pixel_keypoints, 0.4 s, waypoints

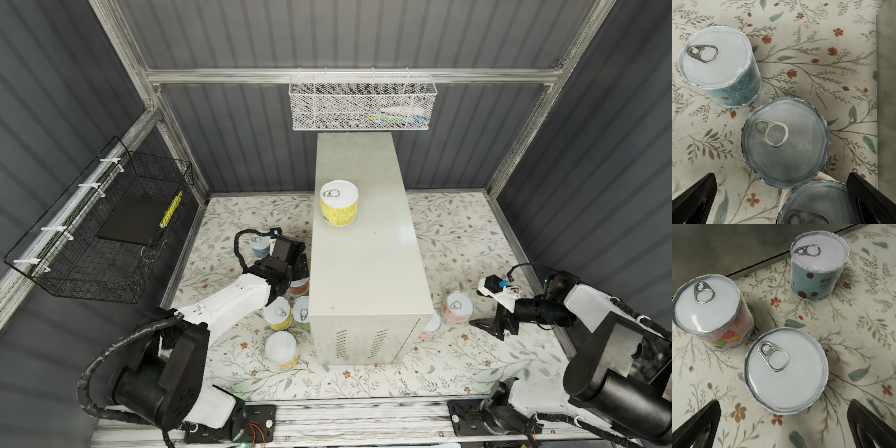R 377 222 734, -66 15 74, 48 -67 57, 90. L -156 121 822, -14 -4 99, 98 -14 13, 91. Camera 794, -1 -63 -77

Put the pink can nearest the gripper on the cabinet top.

R686635548632657546640602543
